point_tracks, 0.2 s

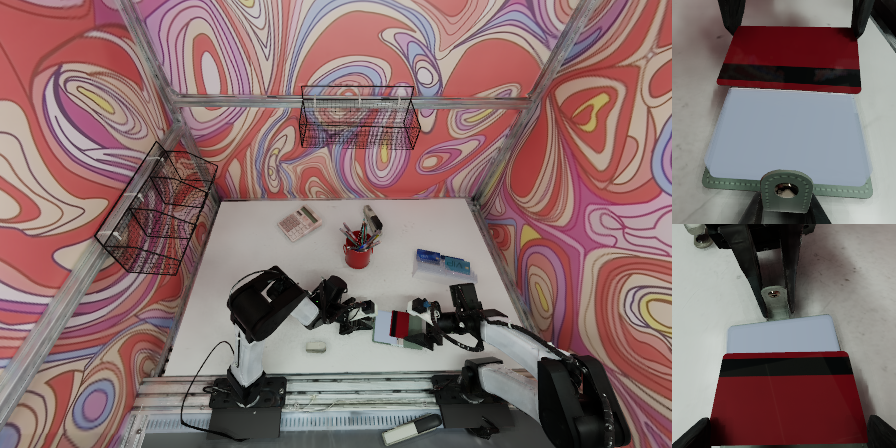R 223 306 832, -79 26 56, 25 -69 68, 84. L 105 316 873, 85 40 34, -9 76 -65, 21. Camera 888, 1 -63 -77
0: (450.0, 322.8, 0.764)
1: (408.3, 342.1, 0.796)
2: (410.8, 309.7, 0.867)
10: (336.7, 312.7, 0.832)
11: (368.8, 329.9, 0.860)
12: (369.0, 317.2, 0.886)

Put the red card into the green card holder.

0: (446.3, 323.2, 0.771)
1: (404.5, 340.9, 0.802)
2: (405.5, 308.5, 0.862)
10: (336.8, 312.8, 0.832)
11: (368.9, 328.8, 0.862)
12: (369.0, 318.3, 0.884)
